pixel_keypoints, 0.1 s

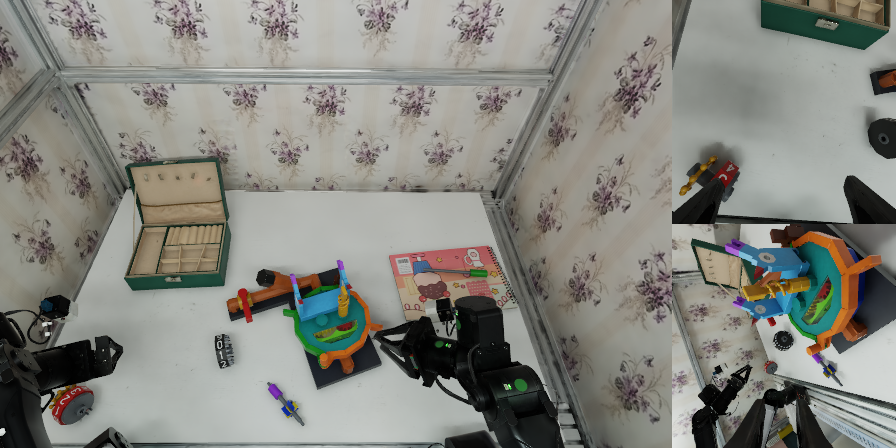R 86 208 695, -75 0 66, 37 83 42, 22. L -447 243 720, 2 14 99, 97 -23 1, 89. Camera 867, 2 -65 -76

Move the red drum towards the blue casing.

R612698500544661498552689501 L195722497272683505213729487
